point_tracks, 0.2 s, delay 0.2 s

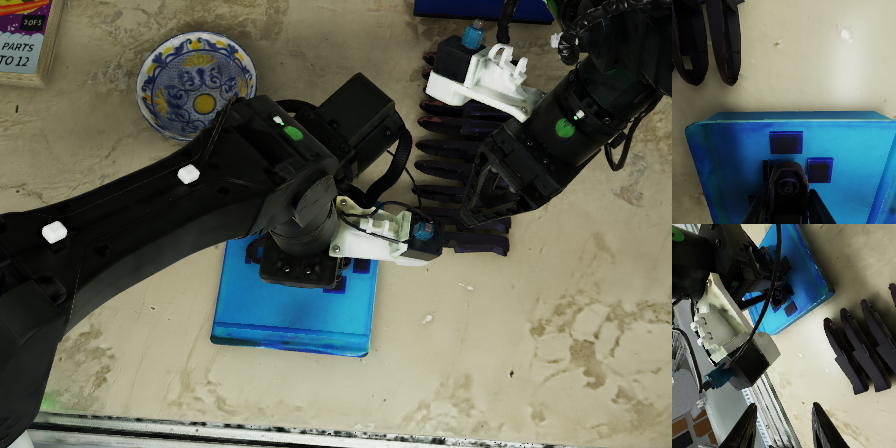R 124 -18 760, -53 56 63, 53 -36 77, 39. L -17 28 851, 11 32 94, -13 94 -30, 26. Camera 860, -4 -31 -95
0: (585.0, 110.6, 0.683)
1: (468.9, 214.5, 0.737)
2: (497.3, 190.2, 0.782)
10: (298.8, 211.8, 0.738)
11: (314.0, 277.7, 0.844)
12: (320.9, 230.6, 0.858)

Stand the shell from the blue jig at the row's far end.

0: (584.9, 110.6, 0.683)
1: (469.2, 214.4, 0.737)
2: (497.1, 190.5, 0.782)
10: (294.1, 200.7, 0.699)
11: (315.9, 250.9, 0.811)
12: (319.4, 229.5, 0.816)
